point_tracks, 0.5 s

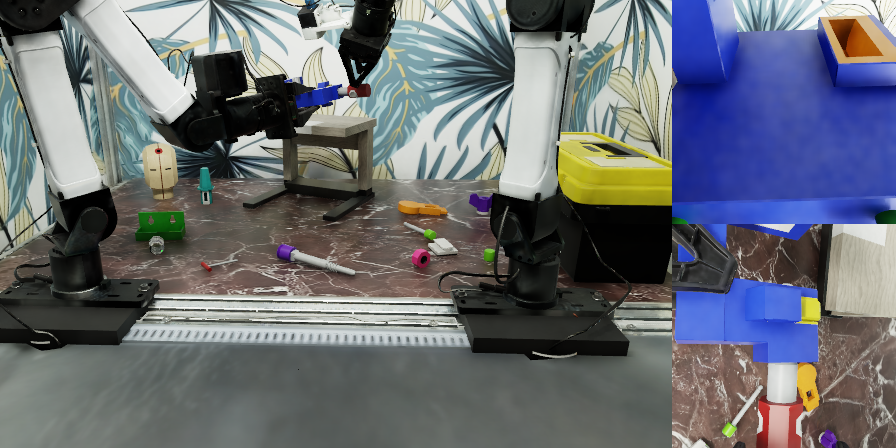R 39 -255 917, -15 63 76, 32 -70 64, 38. L -44 -218 936, 66 -34 67, -18 -94 -30, 26. Camera 354, 0 -95 -32
0: (373.2, 8.0, 0.825)
1: (353.8, 83.1, 0.898)
2: (363.9, 65.2, 0.935)
10: (258.2, 112.6, 0.855)
11: (307.8, 84.9, 0.929)
12: (313.0, 111.6, 0.943)

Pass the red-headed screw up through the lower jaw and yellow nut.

0: (414.8, -26.3, 0.798)
1: (376.0, 49.9, 0.863)
2: (382.7, 32.8, 0.905)
10: (258.2, 112.6, 0.855)
11: (309.3, 92.5, 0.933)
12: (311.5, 104.2, 0.939)
